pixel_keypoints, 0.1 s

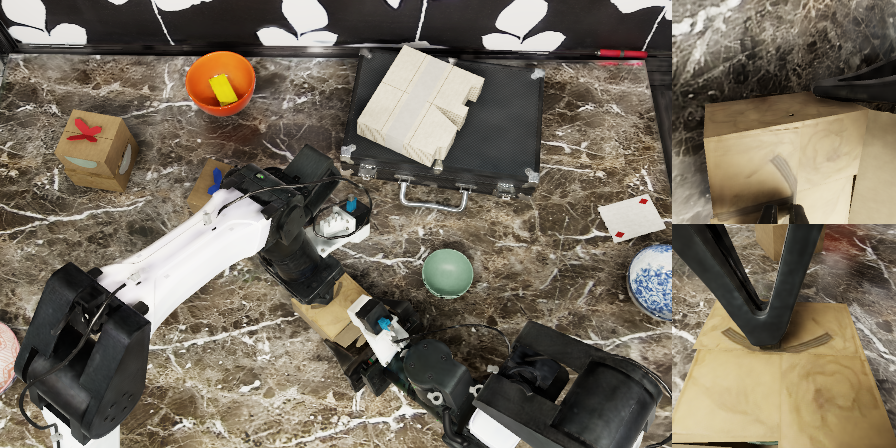R 25 142 938, -66 -44 61, 70 -65 28, 83. L -18 96 912, 33 55 77, 64 47 -61, 7. Camera 939, -2 -40 -92

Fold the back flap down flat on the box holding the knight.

R580723500494686501542613499 L452537501492608504482595501
